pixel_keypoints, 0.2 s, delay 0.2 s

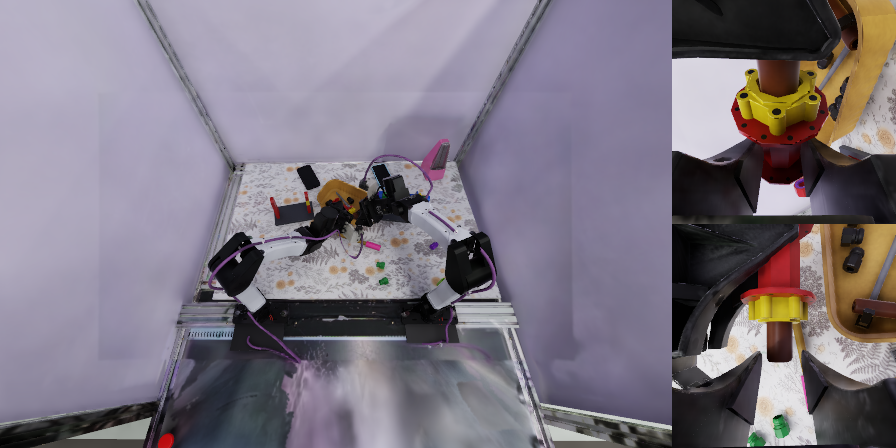R 92 -18 937, -75 10 65, 53 -50 68, 39. L 15 -64 964, 54 -44 72, -21 75 62, 34. Camera 958, -2 -51 -86

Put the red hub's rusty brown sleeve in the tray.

R551487499519499499527487500 L486495500503478489504472511
